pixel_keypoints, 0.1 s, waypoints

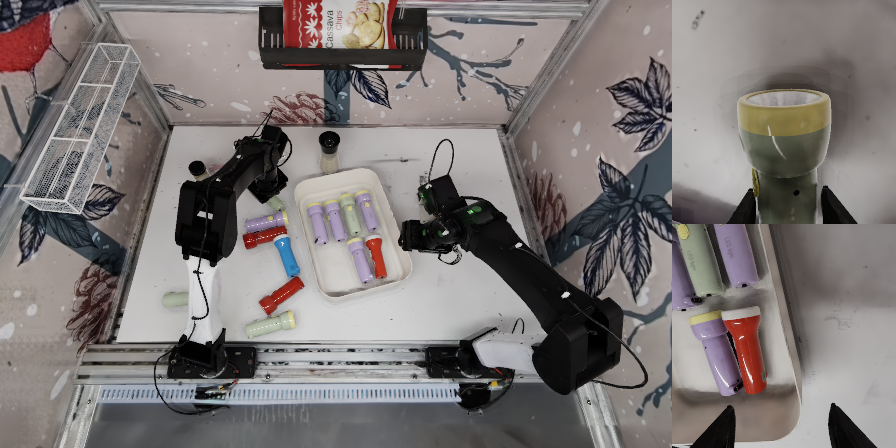R 187 45 847, -23 22 95, 97 8 22, 59. L -198 -86 1027, -13 33 94, 71 -63 32, 40. Camera 911, 2 -46 -89

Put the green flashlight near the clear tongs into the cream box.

R649512457592515445621524466 L432432508438455503429465510
